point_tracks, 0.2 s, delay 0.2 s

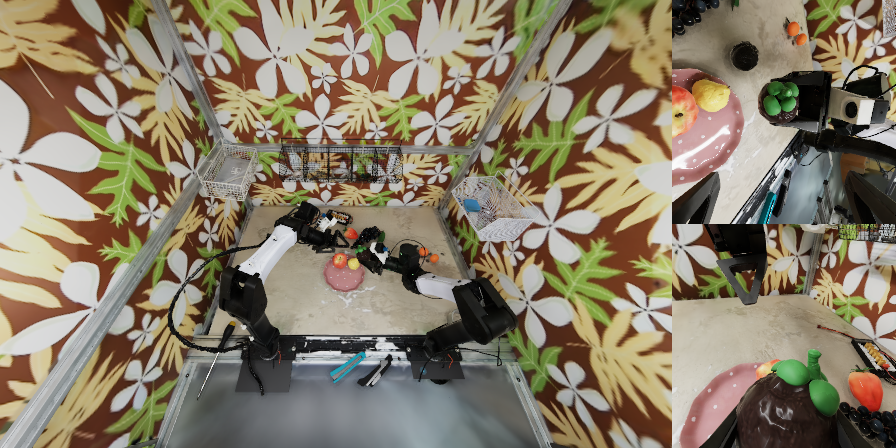R 115 133 837, -89 -20 41, 40 -77 50, 57. L 12 91 773, 82 40 42, 54 -30 -79, 90. Camera 885, 0 -63 -77
0: (392.5, 263.9, 0.788)
1: (360.5, 263.8, 0.817)
2: (366.6, 248.2, 0.856)
10: (312.2, 236.0, 0.723)
11: (347.6, 244.6, 0.730)
12: (331.6, 250.4, 0.816)

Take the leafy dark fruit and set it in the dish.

0: (391.9, 261.6, 0.781)
1: (361.1, 257.2, 0.816)
2: (363.9, 249.3, 0.833)
10: (318.4, 235.0, 0.732)
11: (353.2, 242.9, 0.743)
12: (336.4, 248.9, 0.828)
